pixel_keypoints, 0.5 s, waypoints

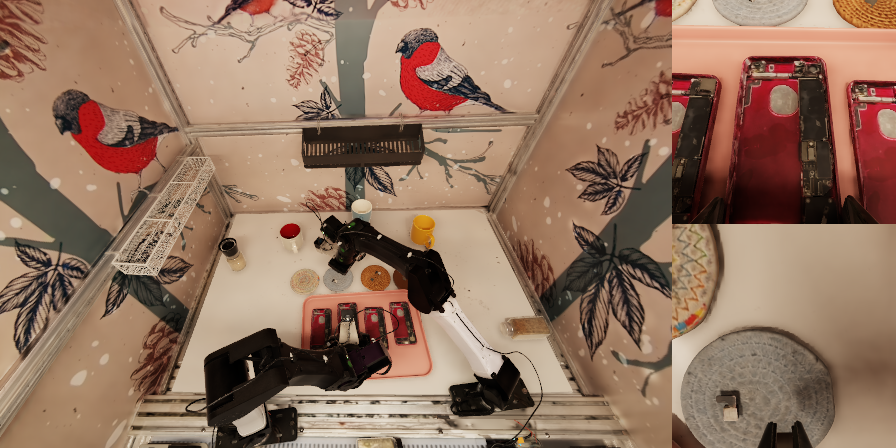R 17 160 964, -13 57 81, 55 -65 53, 10. L 40 340 816, 2 -6 100, 100 -8 -3, 66. Camera 863, -4 -67 -74

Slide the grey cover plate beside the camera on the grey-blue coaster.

R510547517502578510508565516 L515702515520668514505670511
